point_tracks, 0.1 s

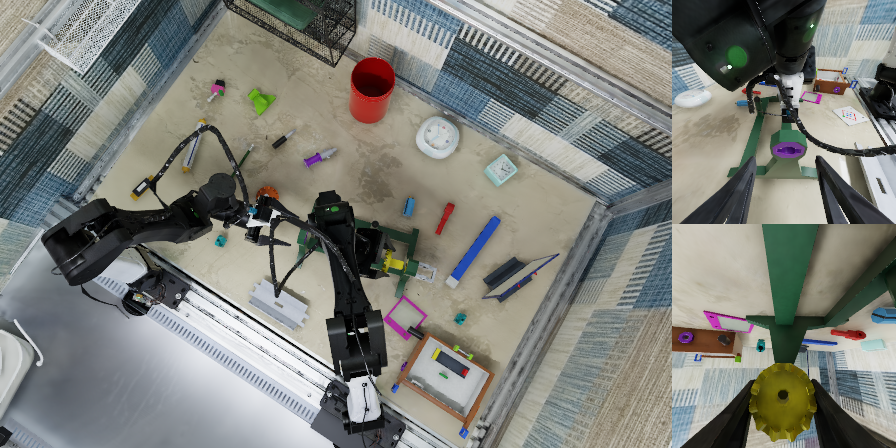R 115 84 1084, 69 32 65, 27 -95 19, 57. L -107 13 1088, 93 31 21, -28 94 -18, 61. Camera 1189, 0 -18 -98
0: (351.4, 245.9, 1.005)
1: (382.6, 277.7, 1.076)
2: (390.9, 245.1, 1.091)
10: (237.7, 213.0, 1.064)
11: (283.6, 246.7, 1.081)
12: (294.2, 213.2, 1.096)

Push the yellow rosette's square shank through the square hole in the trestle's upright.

0: (351.4, 245.8, 1.005)
1: (384.8, 268.6, 1.081)
2: (388.6, 253.7, 1.087)
10: (239.8, 214.2, 1.064)
11: (285.7, 247.7, 1.081)
12: (296.1, 214.6, 1.096)
